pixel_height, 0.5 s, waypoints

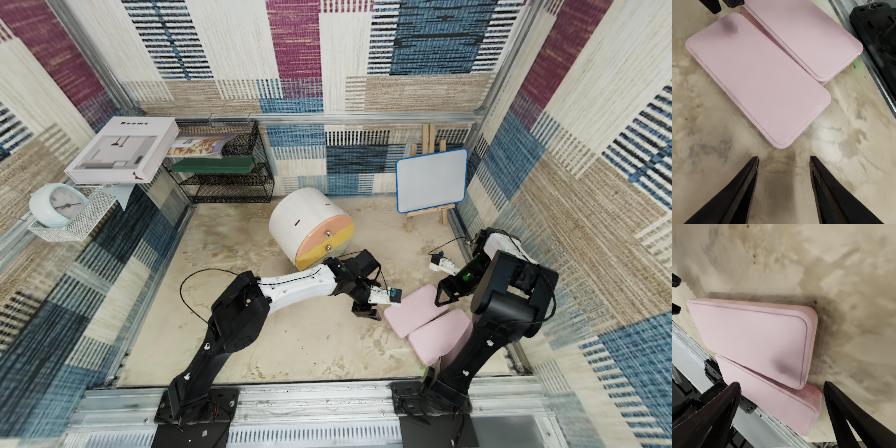R 336 744 298, -39 89 -23, 79 45 42, 87. L 126 758 271, 59 78 -19, -27 -3 -96, 51. Camera 800, -1 78 63, 100 1 0

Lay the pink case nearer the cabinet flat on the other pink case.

R442303031503500499501 L380312012501500499499
